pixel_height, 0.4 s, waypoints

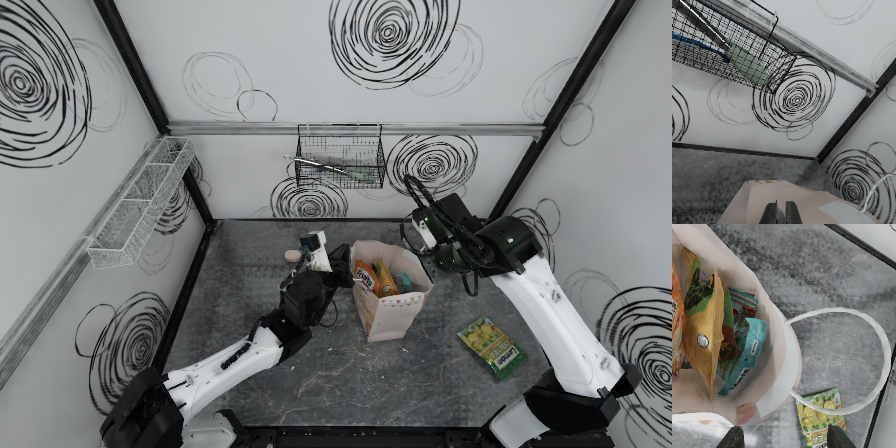R 227 543 383, 4 85 52, 89 -27 37, 44. L 24 562 430, 42 -1 91, 78 -50 -37, 5. Camera 892, 0 74 67, 100 -1 0

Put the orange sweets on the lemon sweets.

R406268310478497535499 L345249330500500500495
